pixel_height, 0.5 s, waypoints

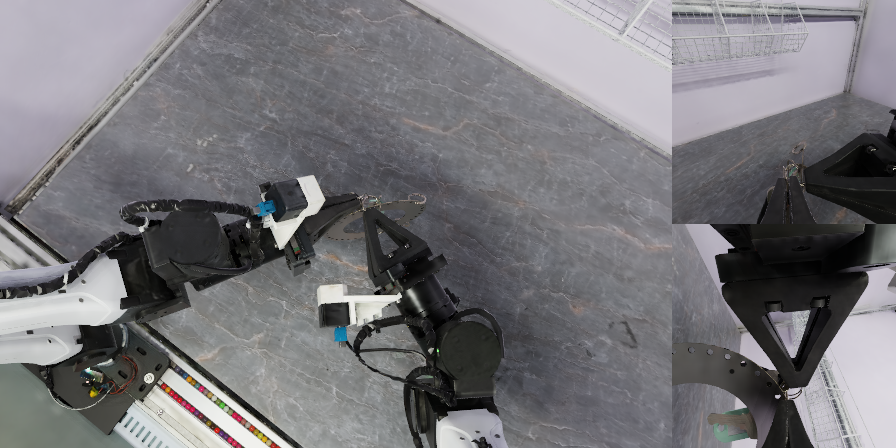R 45 571 167, -50 -9 86, 16 -99 -1, 2. L 12 558 182, 91 7 41, 41 3 -91, 1. Camera 769, 0 96 27, 100 0 0

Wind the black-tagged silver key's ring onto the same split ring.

R382198277502487501498 L349179291503507492499
